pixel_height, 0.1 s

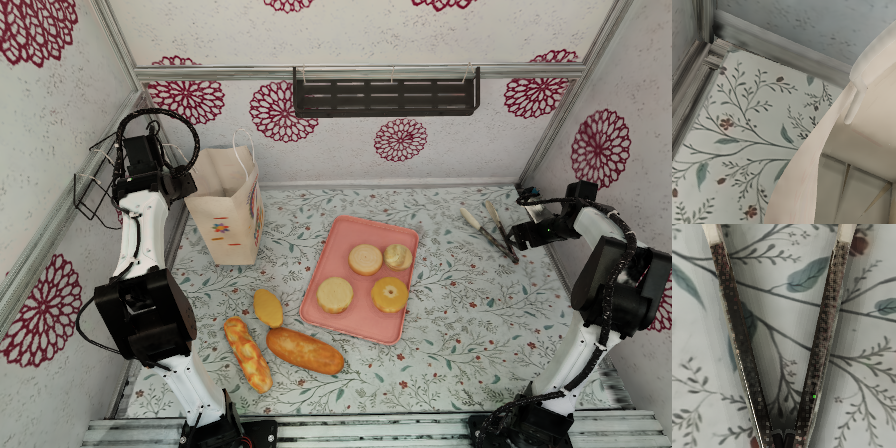R 511 780 607, -17 85 49, 95 1 32, 86. L -381 606 630, -13 65 75, 92 -20 33, 4. Camera 881, 0 77 64, 100 1 0

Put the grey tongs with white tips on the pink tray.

R524235100500500500499 L181182275507501498496
